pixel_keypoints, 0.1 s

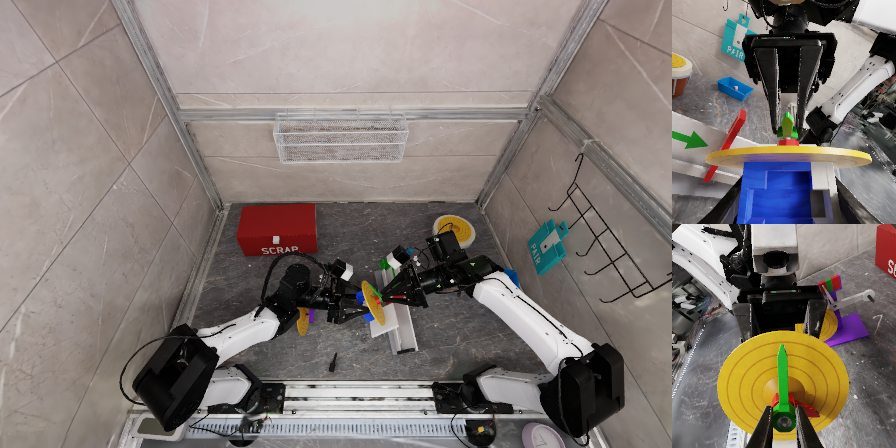R 129 180 702, -90 37 23, 6 -42 90, 17. L 68 201 713, 99 10 3, -2 44 -90, 56. Camera 901, 0 -64 -77

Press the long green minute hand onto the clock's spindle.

R594585508548608514548601491 L480611500526625525525610475
